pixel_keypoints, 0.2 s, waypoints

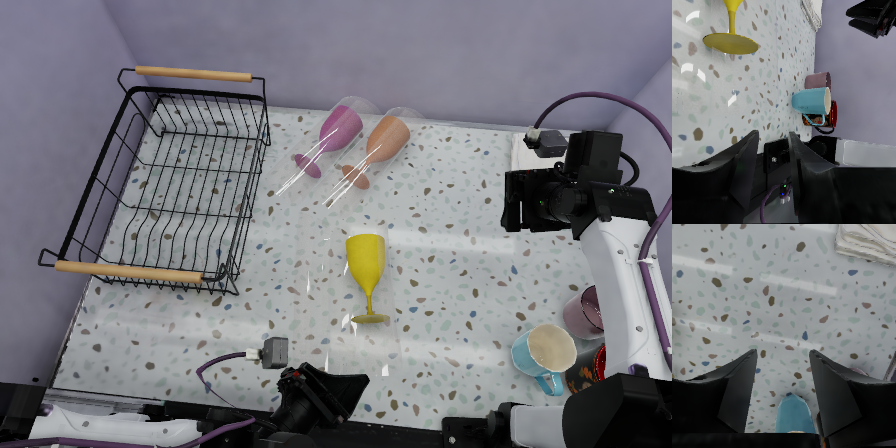R 330 -12 768, -5 -11 99, 100 -8 4, 56. L 29 250 692, 58 -52 63, 49 -39 -78, 30. Camera 867, 0 -44 -90

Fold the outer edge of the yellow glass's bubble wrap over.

R720503501663493500702488500 L491824480538732516513739506
